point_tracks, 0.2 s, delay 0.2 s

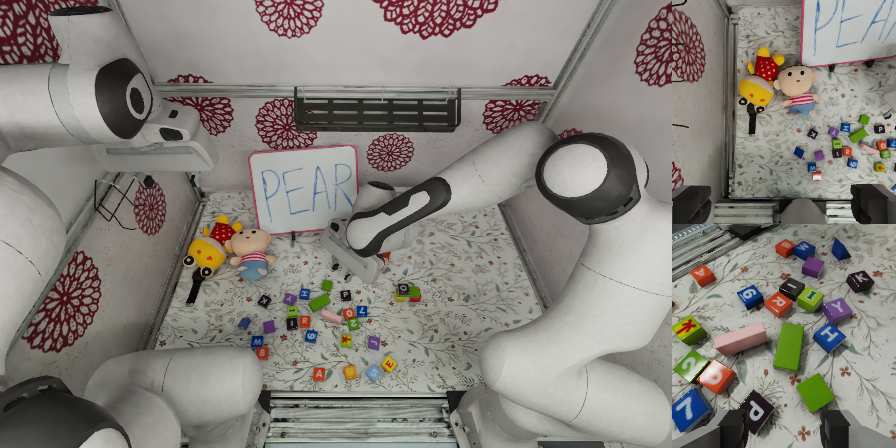R 16 137 915, -33 82 47, -69 -55 47, 39. L -316 -83 613, 0 64 77, 100 -1 1, 78. Camera 888, 0 -64 -77
0: (356.8, 238.3, 0.859)
1: (349.0, 278.2, 0.901)
2: (334.5, 265.4, 0.929)
10: (142.6, 126.2, 0.521)
11: (197.2, 180.7, 0.614)
12: (145.8, 181.2, 0.612)

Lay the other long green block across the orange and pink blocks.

0: (331.8, 258.4, 0.812)
1: (334.5, 292.0, 0.883)
2: (322.5, 276.7, 0.914)
10: (142.7, 126.3, 0.521)
11: (197.2, 180.8, 0.614)
12: (145.8, 181.2, 0.612)
